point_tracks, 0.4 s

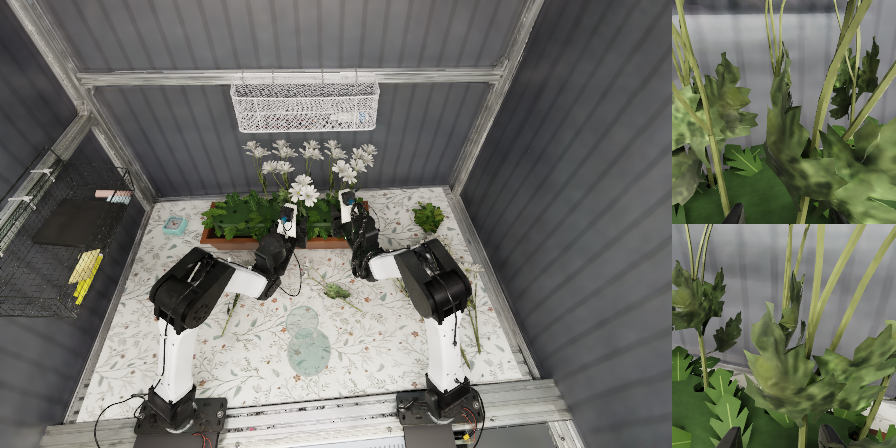R 8 -55 959, -36 -69 62, 93 -27 24, 37. L -112 -25 939, 27 -77 58, 96 24 -13, 40. Camera 880, 2 -63 -78
0: (354.3, 234.0, 0.885)
1: (329.8, 208.6, 0.953)
2: (347.3, 203.6, 0.966)
10: (283.9, 248.3, 0.869)
11: (308.2, 218.0, 0.935)
12: (289.2, 213.3, 0.943)

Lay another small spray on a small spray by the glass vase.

0: (354.5, 231.4, 0.888)
1: (330.0, 206.2, 0.956)
2: (347.6, 201.3, 0.970)
10: (284.6, 248.6, 0.876)
11: (309.0, 219.1, 0.943)
12: (290.2, 214.0, 0.950)
